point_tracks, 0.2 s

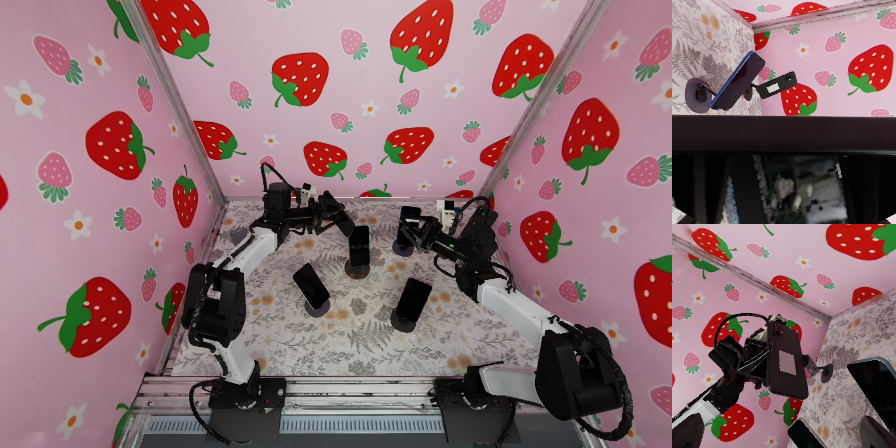R 193 3 751, -80 -47 37, 25 29 92, 96. L 2 -30 818, 93 -10 36, 25 -54 -80, 72. Camera 888, 0 -63 -77
0: (447.6, 246.8, 0.707)
1: (405.9, 218.5, 0.697)
2: (406.4, 230.6, 0.804)
10: (297.7, 217.9, 0.775)
11: (340.8, 204.9, 0.781)
12: (333.1, 222.4, 0.855)

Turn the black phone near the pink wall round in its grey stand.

0: (446.7, 245.1, 0.695)
1: (404.9, 217.8, 0.674)
2: (401.9, 230.3, 0.784)
10: (307.5, 210.4, 0.755)
11: (350.7, 195.5, 0.736)
12: (347.5, 208.2, 0.811)
